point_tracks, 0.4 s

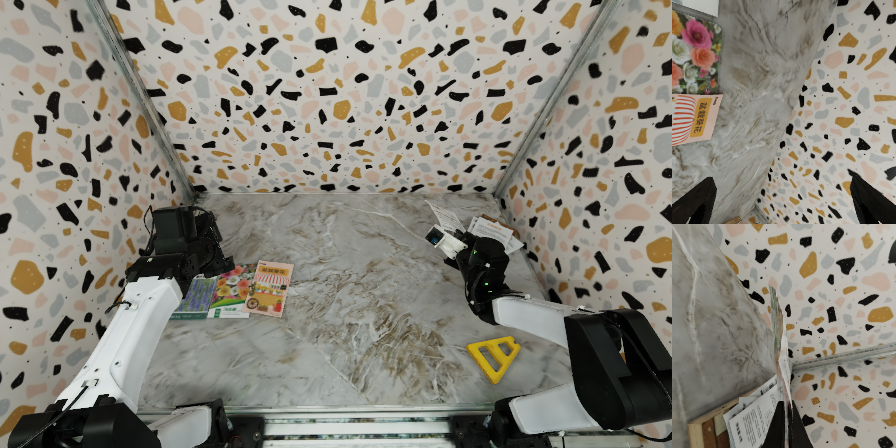R 333 26 801, 8 -58 81, 46 -70 -55, 4. L -279 38 711, 2 -17 99, -32 -93 -15, 94. Camera 795, 1 -64 -77
0: (471.2, 264.2, 0.704)
1: (455.6, 236.6, 0.808)
2: (461.5, 230.8, 0.795)
10: (196.4, 252.7, 0.593)
11: (211.3, 217.4, 0.702)
12: (229.4, 261.1, 0.720)

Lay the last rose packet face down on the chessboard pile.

0: (476.0, 258.7, 0.718)
1: (471.4, 231.8, 0.815)
2: (476.1, 227.0, 0.802)
10: (174.1, 275.8, 0.587)
11: (178.5, 233.1, 0.683)
12: (204.9, 273.3, 0.719)
